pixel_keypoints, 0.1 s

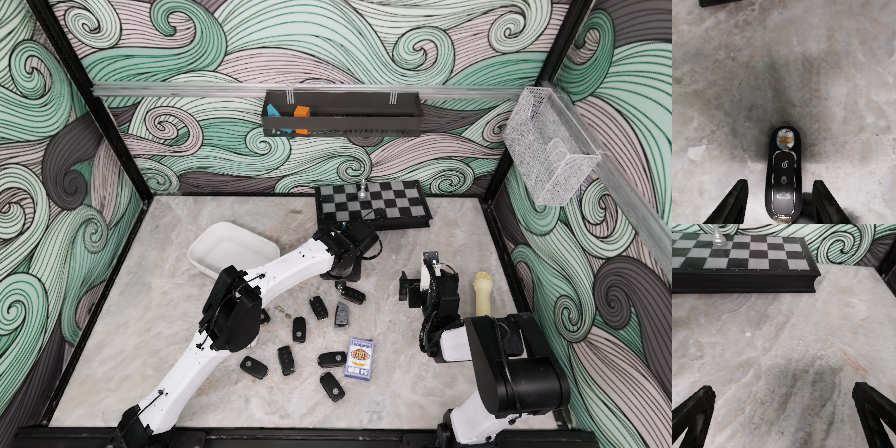R 223 129 936, 1 -47 88, 100 -5 -4, 94. L 13 130 996, 0 28 96, 100 8 -2, 45. Camera 887, 0 -65 -76

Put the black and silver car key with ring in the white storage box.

R597622500 L505565516516577513496575515
